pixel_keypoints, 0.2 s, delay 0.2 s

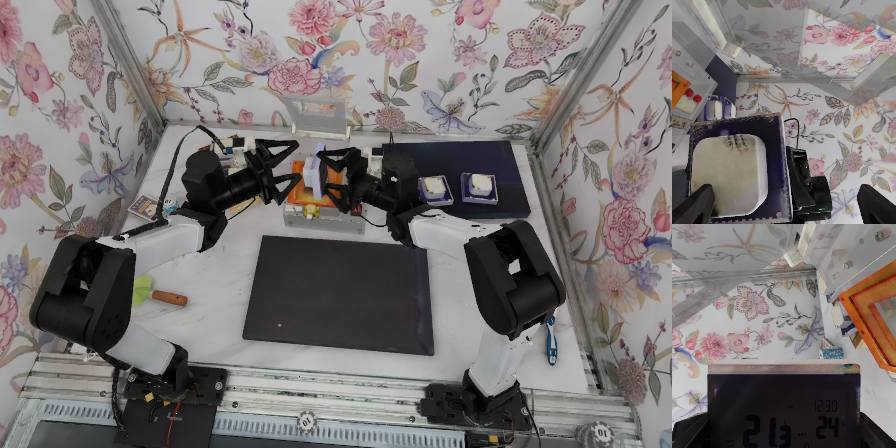R -23 -112 849, -83 -38 40, 6 66 75, 87. L -86 -125 807, 84 -45 31, 0 -56 -83, 94. Camera 865, 1 -55 -83

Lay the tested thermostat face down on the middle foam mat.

R540445479488387469490432465 L405446507455377506461437510
